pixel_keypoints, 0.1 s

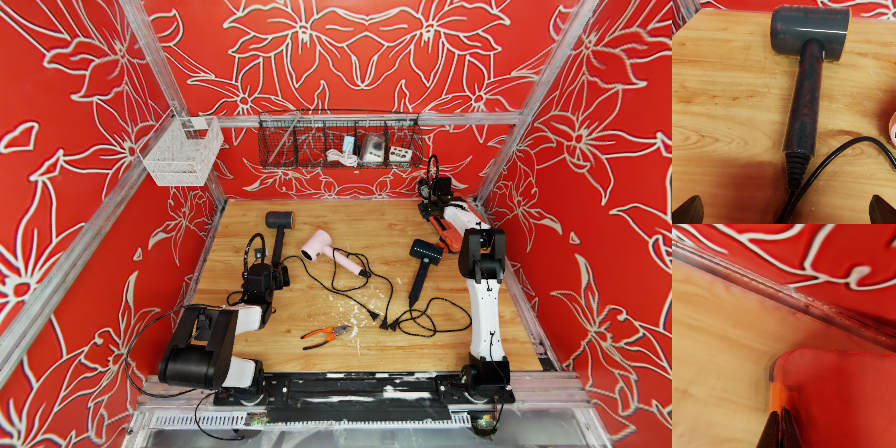R 374 -68 1129, 2 -3 100, 92 -39 -3, 0. L -230 154 927, -12 -34 93, 99 -12 9, 96. Camera 877, -1 -65 -76

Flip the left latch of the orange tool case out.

R598477507586479507591476507 L429596500
